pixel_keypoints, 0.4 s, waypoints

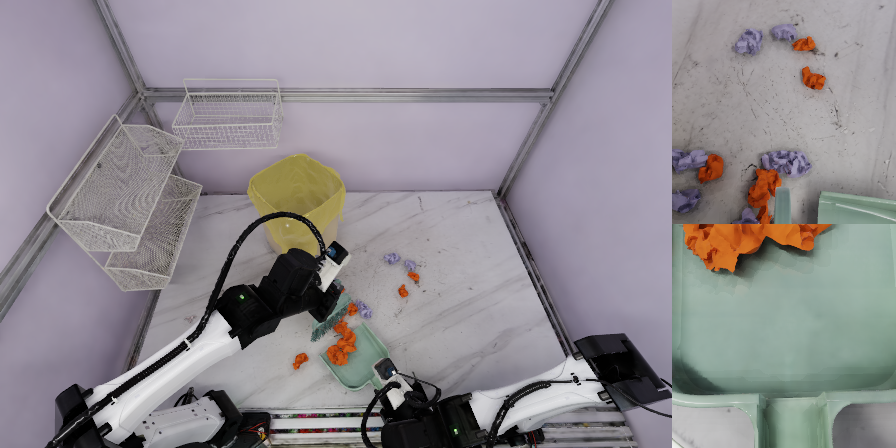R 108 375 765, -42 -1 91, 81 -46 37, 24. L 1 136 730, 57 0 82, 68 55 -48, 8. Camera 893, 1 -63 -77

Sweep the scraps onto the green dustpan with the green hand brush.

R592794476557749491564741478 L484561511525548503518540497
